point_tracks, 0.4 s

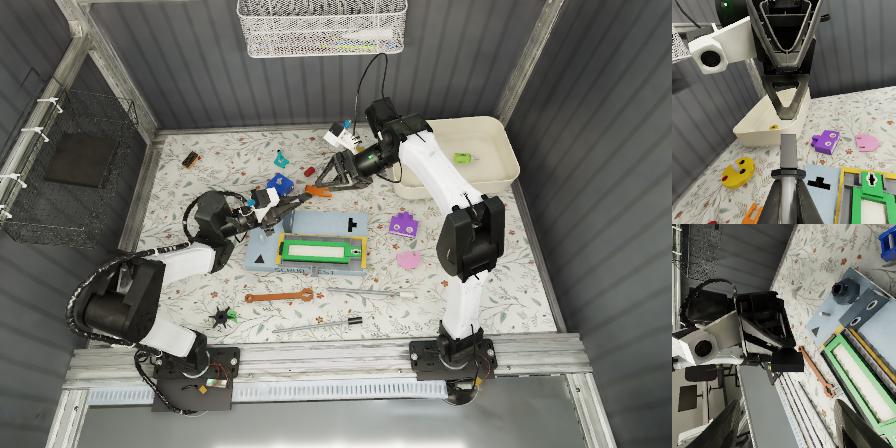R -19 -90 863, -84 41 35, 40 3 92, 66. L -96 -51 894, 93 -33 17, 36 92 -18, 8. Camera 959, -3 -50 -86
0: (374.2, 159.4, 0.821)
1: (319.1, 181.6, 0.823)
2: (335.1, 186.6, 0.903)
10: (245.4, 218.8, 0.874)
11: (297.1, 207.5, 0.891)
12: (293.1, 196.6, 0.896)

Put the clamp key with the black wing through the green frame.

0: (364.6, 165.9, 0.831)
1: (310.0, 187.6, 0.833)
2: (326.5, 191.8, 0.913)
10: (245.4, 218.8, 0.874)
11: (296.6, 205.9, 0.892)
12: (293.7, 198.1, 0.896)
